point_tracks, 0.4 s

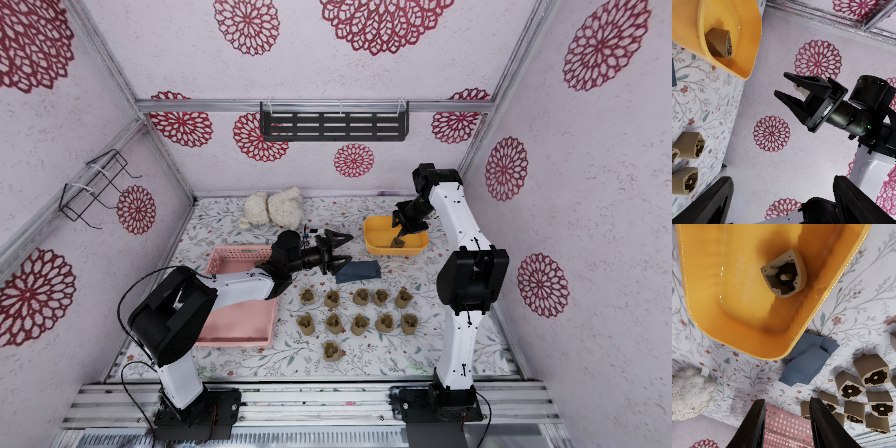R 199 19 802, -29 50 81, 35 85 -40, 31. L 35 71 730, 93 -20 30, 1 -83 -56, 71. Camera 799, 0 -64 -77
0: (419.3, 209.2, 0.705)
1: (394.6, 223.1, 0.812)
2: (401.7, 236.8, 0.792)
10: (308.1, 258.3, 0.695)
11: (348.5, 236.0, 0.705)
12: (347.5, 260.2, 0.756)

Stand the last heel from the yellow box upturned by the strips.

0: (415.3, 209.9, 0.748)
1: (392.7, 223.0, 0.860)
2: (407.4, 240.6, 0.829)
10: (308.1, 258.2, 0.694)
11: (348.5, 235.8, 0.704)
12: (347.5, 260.2, 0.756)
